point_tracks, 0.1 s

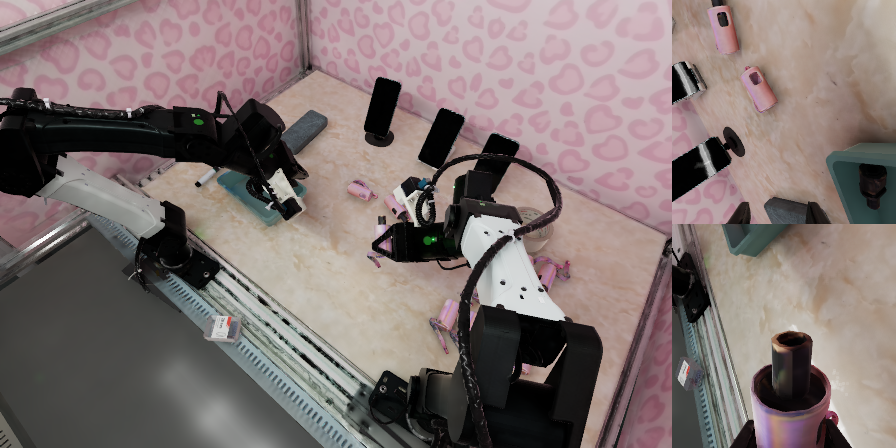R 92 41 698, -68 11 73, 74 5 68, 31. L -81 -98 789, 56 15 81, -73 55 40, 28. Camera 733, 0 -58 -81
0: (440.6, 240.6, 0.611)
1: (375.8, 245.2, 0.681)
2: (393.1, 245.6, 0.715)
10: (256.7, 162.1, 0.692)
11: (290.5, 184.7, 0.799)
12: (305.8, 171.2, 0.780)

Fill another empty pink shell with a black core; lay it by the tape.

0: (450.8, 252.0, 0.605)
1: (397.3, 245.1, 0.702)
2: (405.2, 244.4, 0.712)
10: (253.4, 153.7, 0.712)
11: (276.9, 183.0, 0.823)
12: (294.4, 170.7, 0.813)
